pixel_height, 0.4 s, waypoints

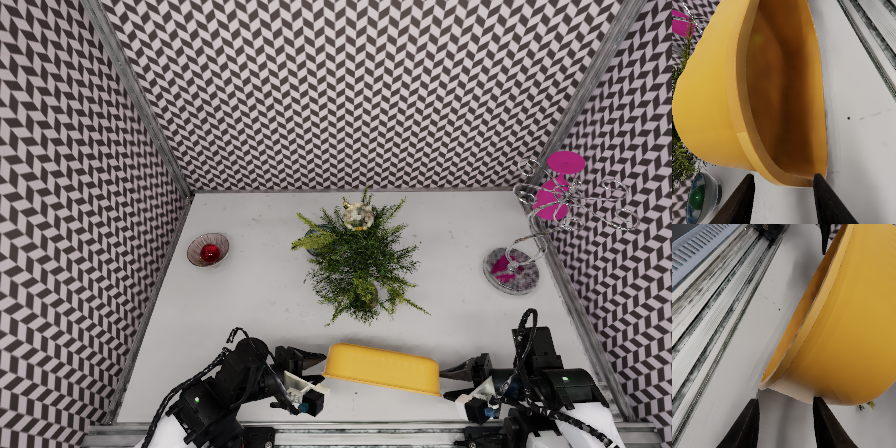R 210 773 189, -84 52 13, -23 -56 79, 37. L -53 757 219, 81 48 34, -10 68 -73, 42. Camera 881, -2 78 62, 100 2 0

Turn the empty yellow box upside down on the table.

R439366114543489494501 L317371120527534511499
